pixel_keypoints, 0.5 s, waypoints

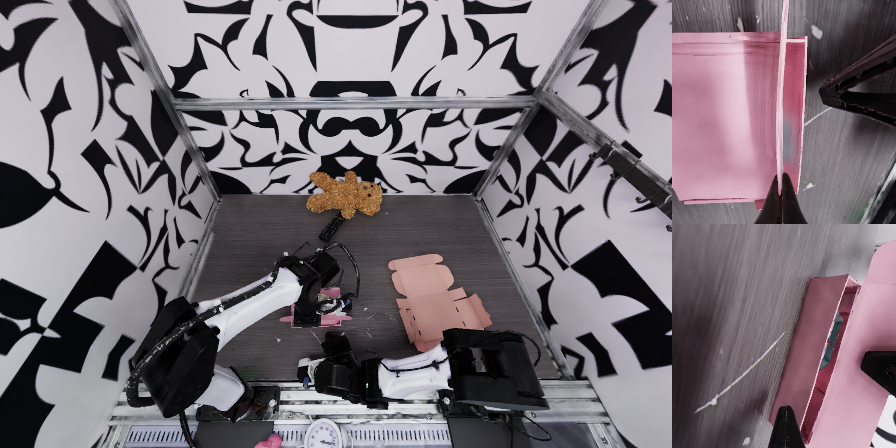R -19 321 725, -37 -25 89, -27 -89 -36, 0. L -74 262 718, 0 63 77, 4 77 -63, 1. Camera 802, 0 -62 -78

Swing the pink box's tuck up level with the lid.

R510714500494671500492663500 L470610493474640499474633491
